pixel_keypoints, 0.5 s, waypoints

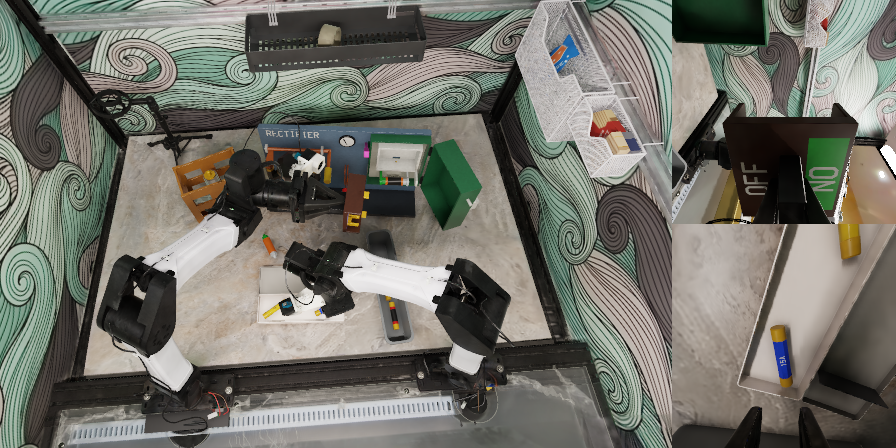R -11 174 940, -4 41 91, -35 -86 37, 24. L 3 -43 807, 99 12 -6, 1 -49 -87, 13. Camera 992, -1 -46 -89

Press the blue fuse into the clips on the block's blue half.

R488590513496629507485601512 L442457500501464507501471493
